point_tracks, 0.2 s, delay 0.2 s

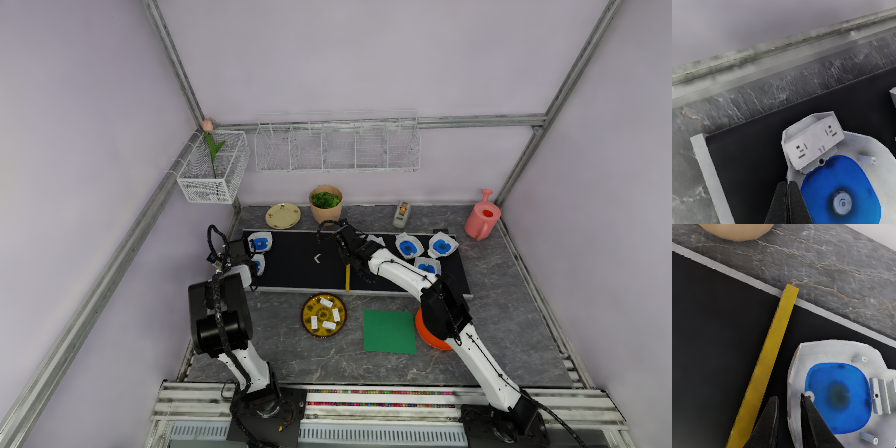R 68 86 1018, 3 -9 100, 92 -38 -6, 16. L -340 176 969, -41 19 89, 43 -83 37, 2. Camera 894, -3 -65 -76
0: (355.8, 253.4, 0.899)
1: (349.9, 249.0, 1.019)
2: (358.8, 245.4, 1.017)
10: (243.2, 273.1, 0.862)
11: (241.1, 271.3, 0.973)
12: (237.6, 277.0, 0.965)

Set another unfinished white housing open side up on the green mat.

0: (356.7, 255.5, 0.914)
1: (350.9, 250.8, 1.035)
2: (359.5, 247.3, 1.033)
10: (244.1, 274.8, 0.866)
11: (242.1, 273.0, 0.977)
12: (239.0, 278.0, 0.970)
